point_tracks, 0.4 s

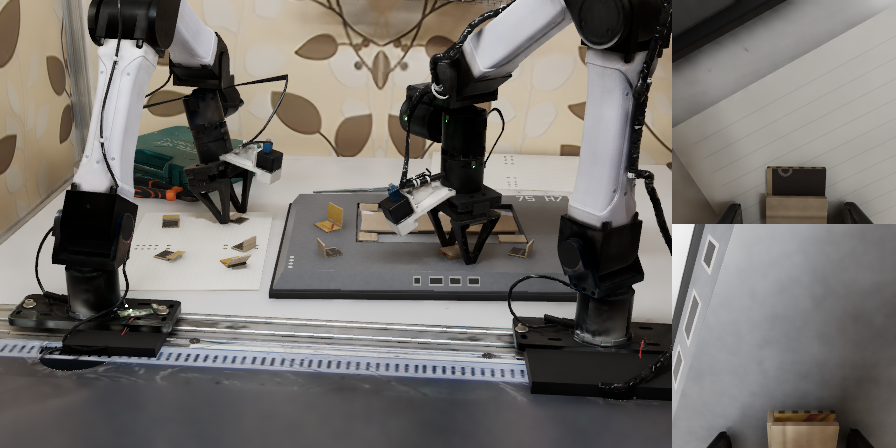R 168 32 1247, 1 93 37, -41 -33 85, 52. L -168 -21 1467, 23 94 25, -47 33 -82, 48. Camera 534, 0 -93 -37
0: (462.5, 163.6, 1.202)
1: (473.2, 257.3, 1.216)
2: (445.7, 238.5, 1.277)
10: (211.8, 138.6, 1.436)
11: (219.2, 217.8, 1.439)
12: (242.9, 204.3, 1.494)

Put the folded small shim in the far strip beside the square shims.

0: (462.0, 165.0, 1.203)
1: (472.5, 258.8, 1.217)
2: (444.9, 239.7, 1.279)
10: (213.5, 142.1, 1.436)
11: (222.7, 221.0, 1.434)
12: (246.6, 208.1, 1.490)
